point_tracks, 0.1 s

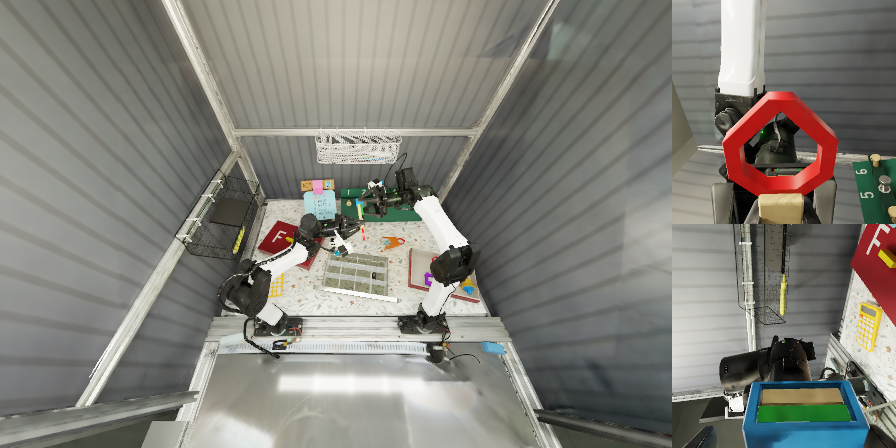R 103 -72 730, -97 18 14, 22 55 81, 74. L 92 2 690, 98 -15 -14, 20 55 81, 18. Camera 897, -2 -61 -79
0: (393.9, 199.1, 0.713)
1: (361.1, 197.4, 0.692)
2: (363.7, 212.6, 0.768)
10: (329.2, 229.2, 0.706)
11: (361.5, 227.3, 0.705)
12: (360.6, 221.7, 0.674)

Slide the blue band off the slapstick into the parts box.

0: (391.3, 198.1, 0.725)
1: (359.0, 196.5, 0.704)
2: (361.8, 211.5, 0.780)
10: (329.2, 229.2, 0.706)
11: (361.3, 226.1, 0.698)
12: (360.8, 223.1, 0.682)
